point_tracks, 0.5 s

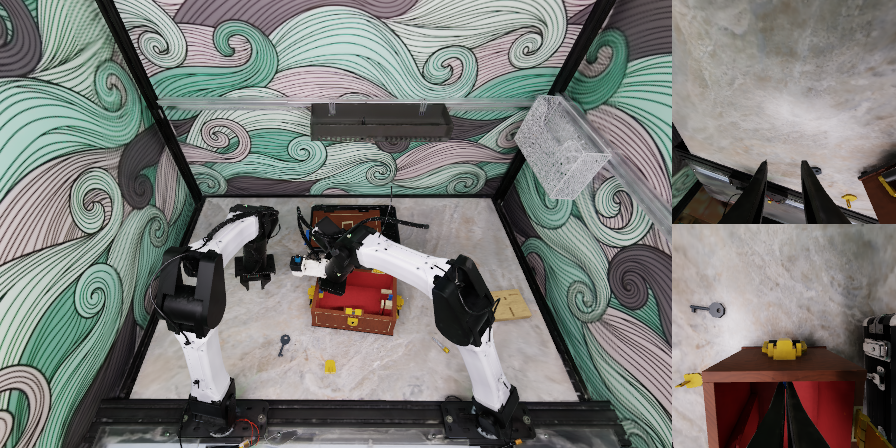R -32 173 873, -34 58 74, 13 -75 65, 3. L -225 171 888, -16 76 63, 95 -4 29, 34. Camera 871, 0 -65 -76
0: (339.5, 266.5, 0.784)
1: (323.5, 291.3, 0.865)
2: (324.8, 283.9, 0.880)
10: (254.9, 255.5, 0.812)
11: (264.9, 284.7, 0.896)
12: (244.8, 286.7, 0.880)

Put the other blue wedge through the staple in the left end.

0: (339.5, 265.7, 0.782)
1: (322.9, 292.8, 0.859)
2: (324.9, 281.2, 0.882)
10: (254.9, 255.5, 0.812)
11: (265.0, 284.7, 0.896)
12: (244.5, 286.7, 0.880)
